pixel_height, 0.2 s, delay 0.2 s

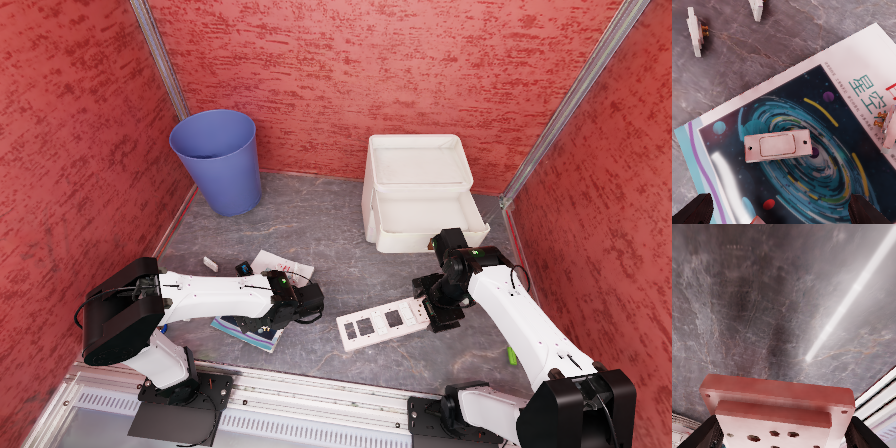R 225 689 291, -16 99 5, 27 9 -96, 69. L -182 739 329, -42 78 47, 78 5 63, 78. Camera 821, 2 78 62, 100 -2 0

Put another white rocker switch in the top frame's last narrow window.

R424311132500500500485 L253299077510490504501
